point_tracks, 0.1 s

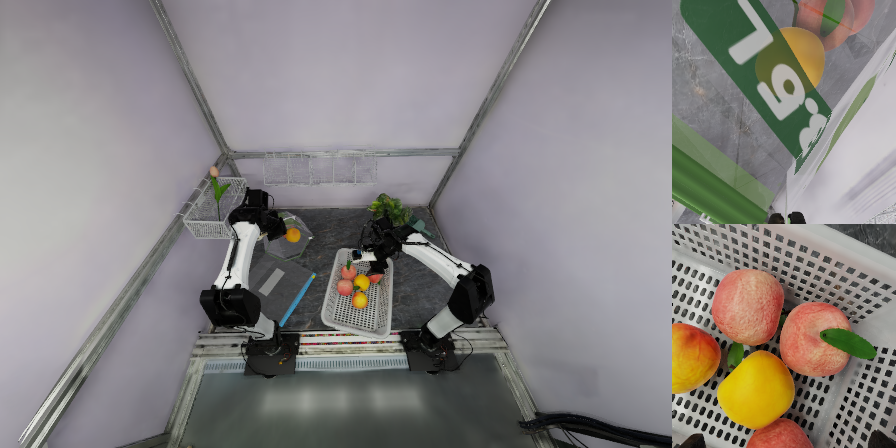R 125 176 794, -48 60 64, -19 -78 60, 80. L -218 18 785, 24 16 96, -36 -90 24, 1. Camera 884, 0 -64 -77
0: (383.9, 251.1, 0.717)
1: (369.1, 276.9, 0.764)
2: (362.3, 255.2, 0.824)
10: (266.9, 223.7, 0.670)
11: (283.1, 226.1, 0.788)
12: (284.6, 230.7, 0.783)

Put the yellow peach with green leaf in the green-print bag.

0: (386.7, 252.9, 0.715)
1: (374.2, 280.4, 0.756)
2: (365.2, 259.2, 0.819)
10: (267.0, 223.7, 0.670)
11: (283.1, 226.2, 0.788)
12: (284.5, 230.6, 0.783)
